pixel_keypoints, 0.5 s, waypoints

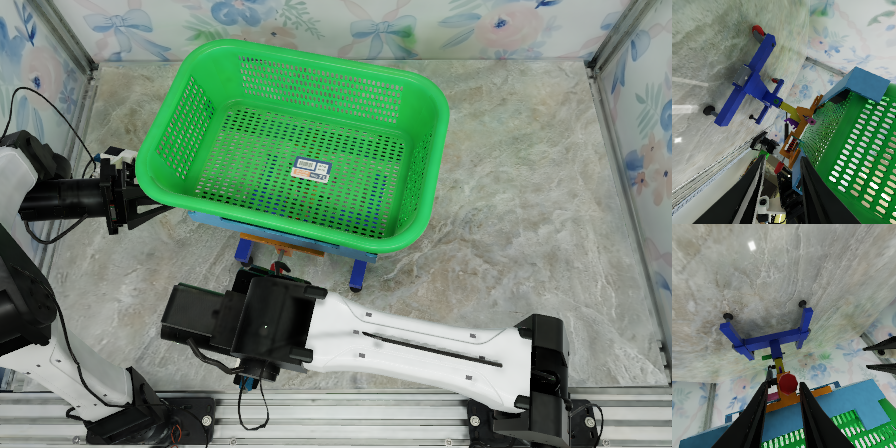R -83 82 646, -7 -19 98, -94 -30 -12, 34. L -265 -47 731, 93 -8 36, 19 -73 -65, 38. Camera 844, -1 -39 -92

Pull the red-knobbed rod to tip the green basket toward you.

R434627526458591523419573521 L247462500331433500333476500
